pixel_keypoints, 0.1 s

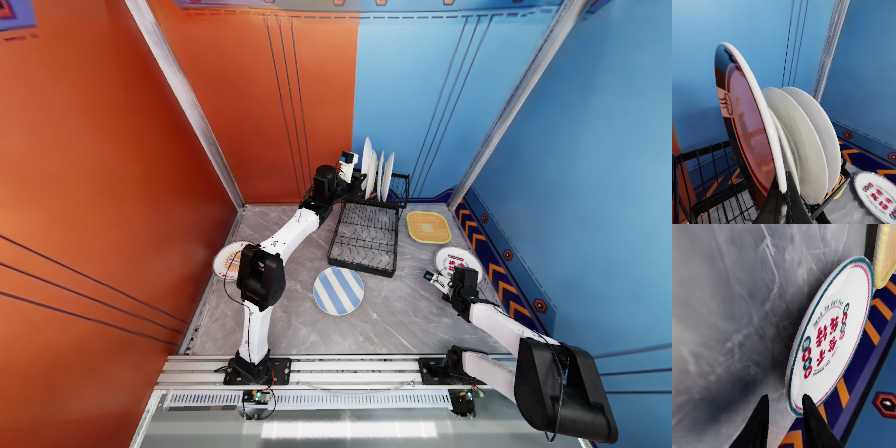R 463 240 785, 42 4 91, 39 -91 -15, 27. L 97 -171 723, 75 -49 45, 66 48 -58, 5. Camera 795, 0 -65 -76

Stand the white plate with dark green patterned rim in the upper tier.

R622601512614597514621578510 L503457525527439534525436524
